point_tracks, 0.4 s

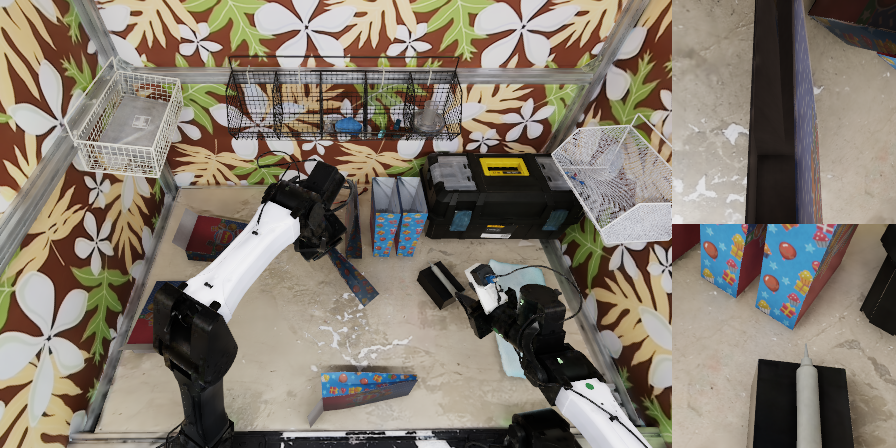R 280 147 802, -37 -34 87, 86 -49 17, 37. L -17 51 820, 21 36 91, 79 -62 6, 20. Camera 878, 0 -62 -78
0: (510.2, 324.6, 0.698)
1: (456.4, 299.6, 0.797)
2: (477.5, 285.8, 0.807)
10: (313.5, 227.9, 0.711)
11: (335.4, 241.5, 0.821)
12: (321.0, 252.9, 0.819)

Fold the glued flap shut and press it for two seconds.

0: (508.3, 321.9, 0.717)
1: (455.5, 305.0, 0.819)
2: (474.9, 291.7, 0.832)
10: (298.8, 225.1, 0.692)
11: (316.3, 224.4, 0.811)
12: (300.9, 231.1, 0.813)
